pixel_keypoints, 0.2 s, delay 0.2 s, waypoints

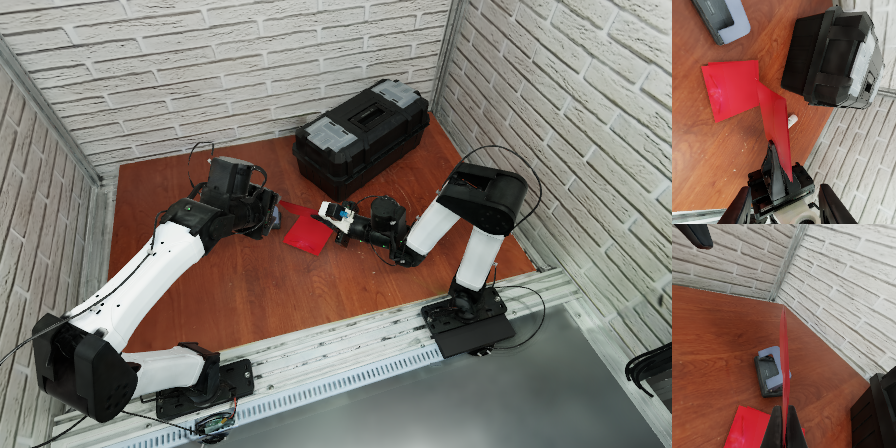R -45 -20 918, -92 -26 30, 32 -93 17, 2. L -135 -36 817, 34 -13 93, 27 -93 -23, 42. Camera 877, 0 -60 -80

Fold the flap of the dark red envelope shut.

R521503537481496566481488557 L406431598436428605424487568
